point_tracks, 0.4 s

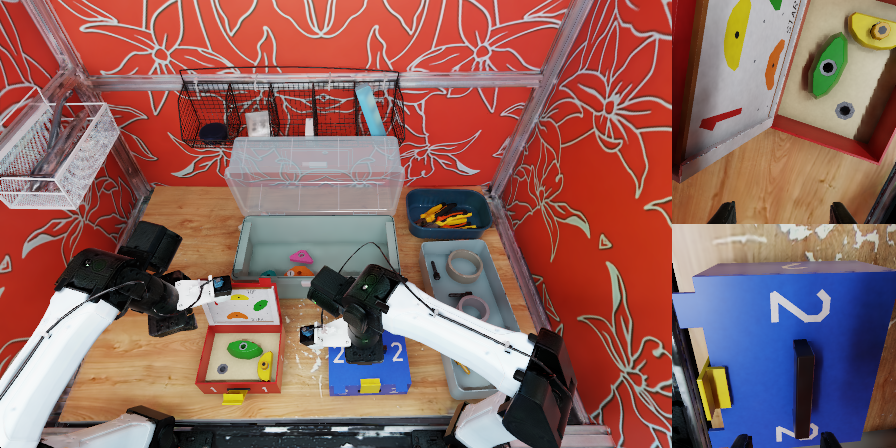R 51 245 736, 1 57 82, -1 -82 57, 31. L -286 175 721, 14 44 89, 28 84 -46, 49. Camera 877, -1 -64 -76
0: (364.4, 326.3, 0.638)
1: (362.1, 360.0, 0.722)
2: (360.7, 334.0, 0.751)
10: (154.9, 296.9, 0.615)
11: (191.8, 330.5, 0.705)
12: (188.2, 296.9, 0.737)

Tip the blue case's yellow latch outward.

0: (366.4, 333.1, 0.651)
1: (363.9, 365.0, 0.736)
2: (362.6, 340.0, 0.764)
10: (155.0, 296.9, 0.615)
11: (191.7, 330.2, 0.706)
12: (188.2, 297.2, 0.737)
